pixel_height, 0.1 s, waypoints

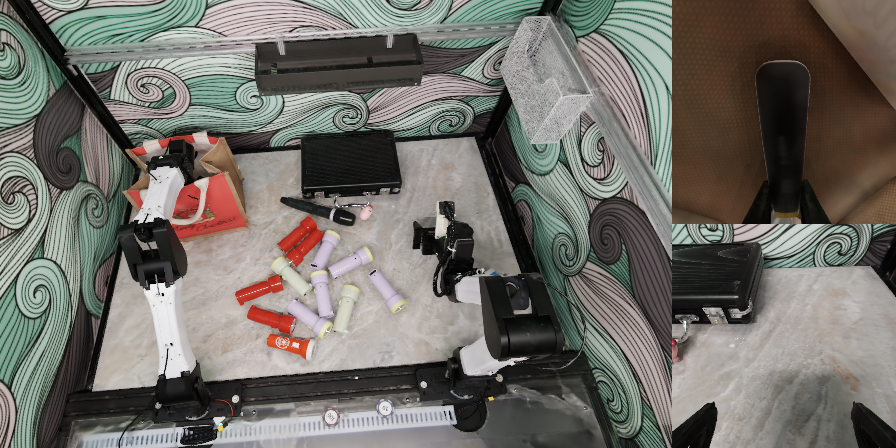R 243 900 517, -8 44 90, 100 2 8, 93. L -397 946 609, 5 99 16, 59 -16 79, 18. Camera 979, -2 87 50, 100 2 0

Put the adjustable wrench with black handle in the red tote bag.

R434224078 L209210026497500498482
